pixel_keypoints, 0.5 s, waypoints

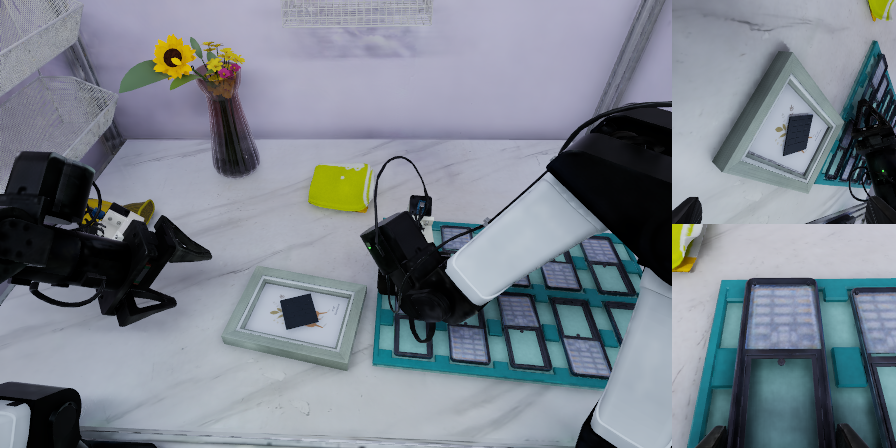R 125 65 702, 12 -12 99, 99 8 -11, 54. L -204 72 567, 60 25 76, 62 -75 -24, 85. Camera 558, -2 -73 -68

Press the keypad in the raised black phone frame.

R583593504559563502595567504 L256555500371535499327622501
